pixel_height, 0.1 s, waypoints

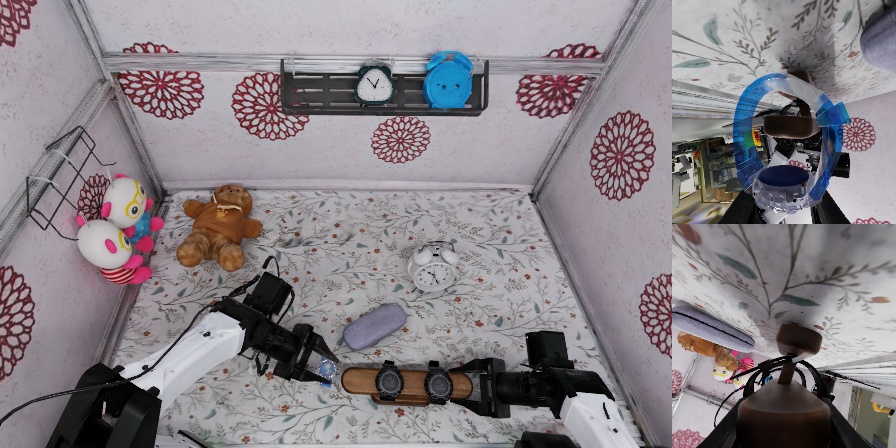R 249 805 262, -75 62 23, -5 30 -95, 51. L -6 759 277, 80 56 -21, 39 -22 89, 35. Camera 882, 1 76 64, 100 -1 0

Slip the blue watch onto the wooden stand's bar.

R457386078499500500495 L329374117492498501495
